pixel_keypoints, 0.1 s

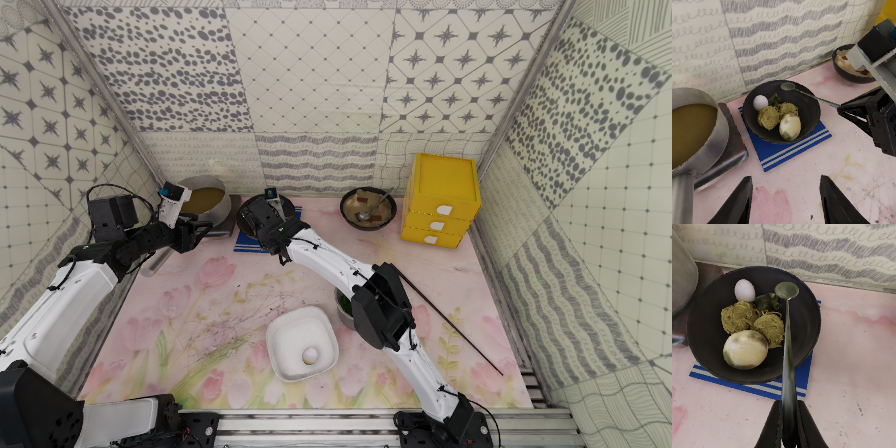R -166 10 829, -14 -15 98, 98 -15 12, 11. L -337 -4 707, 44 -28 85, 86 38 -33, 50. Camera 800, 1 -63 -78

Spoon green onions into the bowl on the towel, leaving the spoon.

R442518522440507519448506518 L318521500377507498355489501
